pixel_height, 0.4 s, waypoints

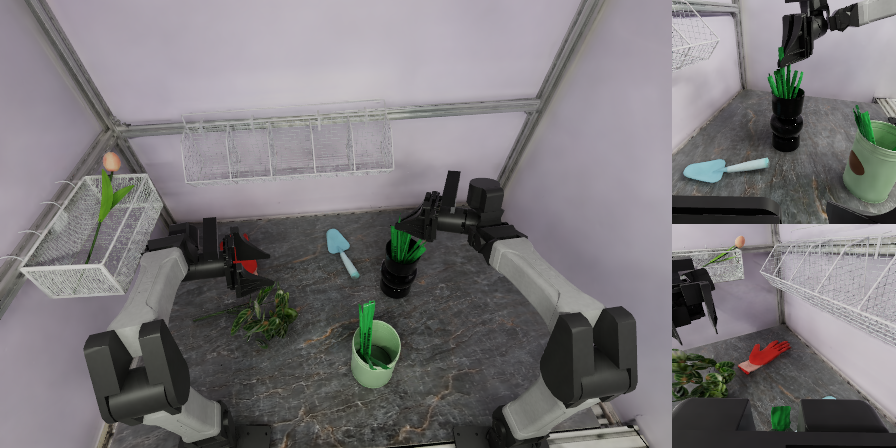R 145 598 509, -92 17 35, 36 7 93, 5. L -173 636 413, 95 18 26, 27 -2 -96, 74. Camera 858, -1 75 66, 100 2 0

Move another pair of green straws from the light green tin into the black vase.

R401234238507499504498 L267270222500500500499
